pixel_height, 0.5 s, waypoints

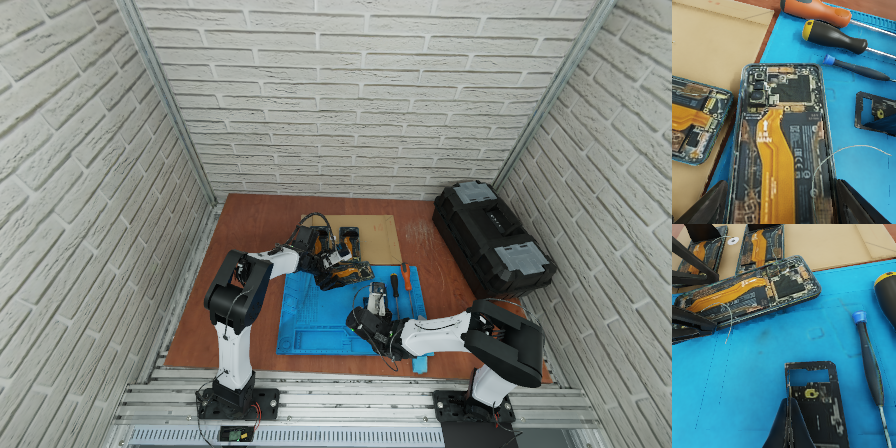R 114 855 377, -8 62 78, 99 14 -1, 1. L 24 848 490, 72 69 12, 25 -9 -96, 77. Camera 894, 1 77 64, 100 -2 0

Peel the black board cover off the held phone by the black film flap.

R368308046499499500515 L357259073510443501459
